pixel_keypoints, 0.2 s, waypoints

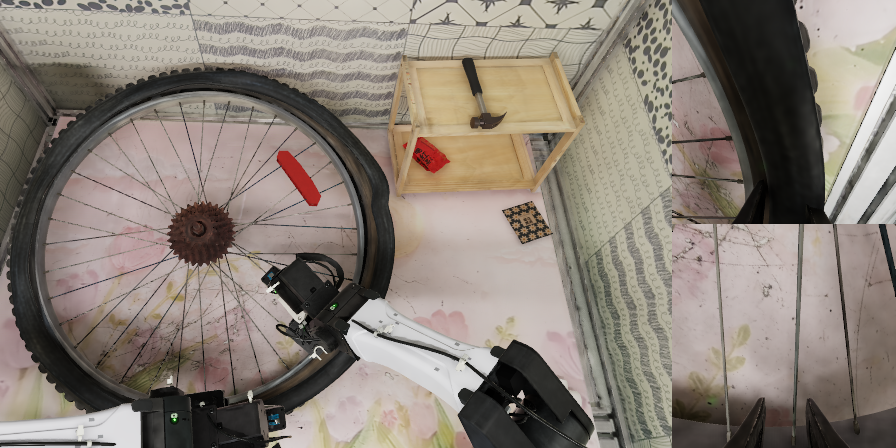R -38 166 837, -18 17 97, 65 -72 25, 31. L -188 312 757, -2 26 97, 14 96 -26, 27. Camera 881, 4 -47 -88

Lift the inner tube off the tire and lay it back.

R489640515468658512489621513 L361813500382815501380773499
